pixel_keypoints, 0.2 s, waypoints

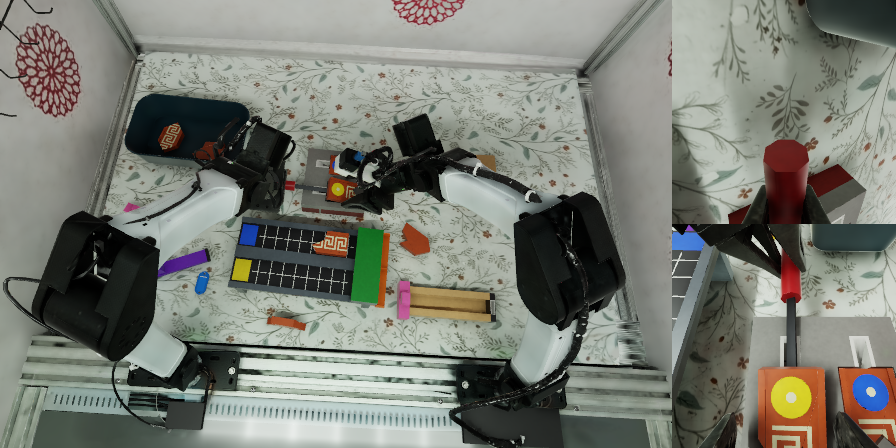R 29 -71 801, -78 15 61, 8 -94 34, 64. L -129 -84 816, 5 -11 99, 13 -98 -12, 19. Camera 800, 2 -33 -94

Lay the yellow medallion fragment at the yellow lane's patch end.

R558428509506473511509422507 L425441500440431501438449499
